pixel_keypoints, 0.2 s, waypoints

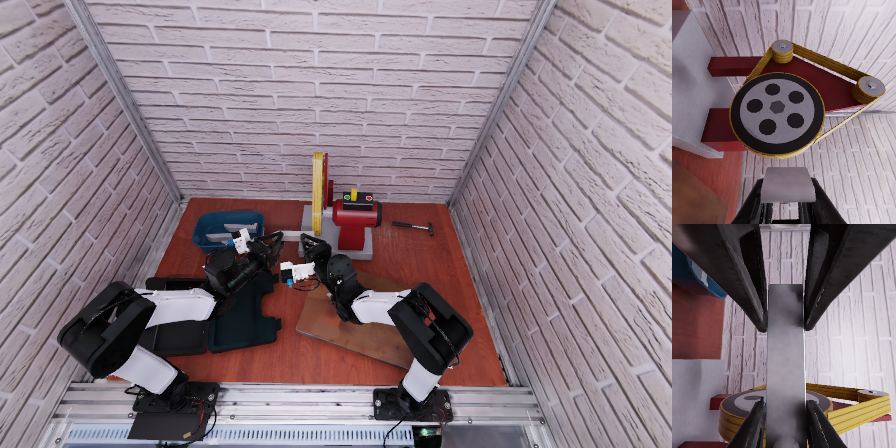R -89 49 835, -56 -64 52, 3 -64 -76, 27. L -162 45 836, 62 -59 51, 3 -64 -77, 27. Camera 887, 3 -65 -76

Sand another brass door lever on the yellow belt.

R492566507470525494469519519 L414560508445514513445525505
